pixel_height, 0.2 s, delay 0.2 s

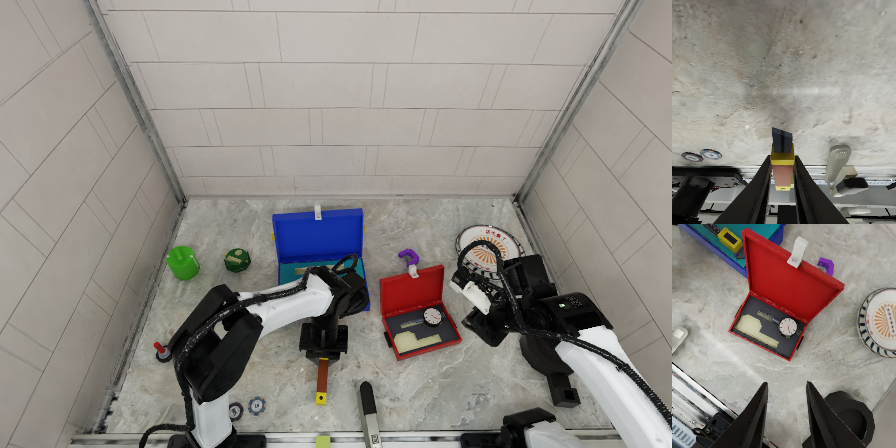R 297 711 348, -24 88 40, 74 -10 67, 38. L -23 829 300, -3 97 -22, 100 2 -5, 21. Camera 886, 1 76 65, 100 -1 0

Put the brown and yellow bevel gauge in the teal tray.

R473317175500500500501 L320331091502453499490
